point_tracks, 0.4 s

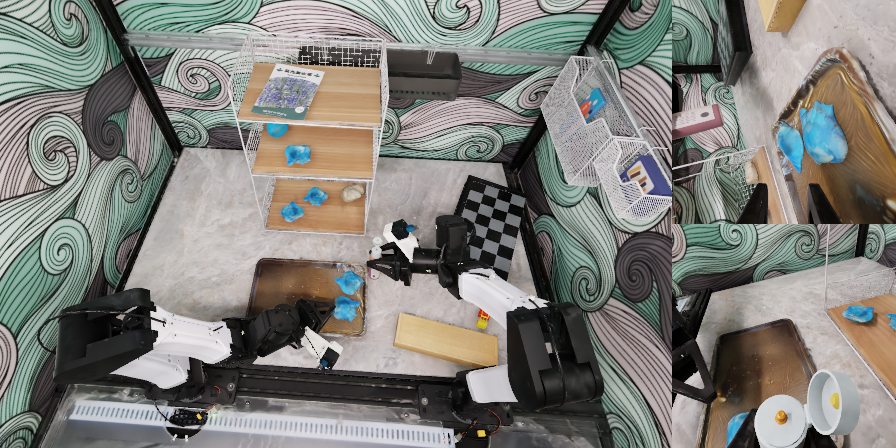R 87 80 834, -94 -2 35, 26 -70 67, 28. L -19 206 847, 71 -17 68, -35 75 56, 26. Camera 894, 1 -56 -83
0: (426.3, 261.0, 0.792)
1: (371.4, 266.3, 0.818)
2: (375.3, 250.7, 0.850)
10: (287.0, 330.2, 0.766)
11: (324.6, 317.0, 0.860)
12: (331.2, 305.2, 0.835)

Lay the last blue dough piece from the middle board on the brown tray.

0: (426.3, 261.0, 0.792)
1: (372.5, 261.6, 0.827)
2: (374.2, 255.1, 0.841)
10: (278.8, 316.8, 0.745)
11: (313.6, 304.6, 0.848)
12: (317.3, 288.4, 0.831)
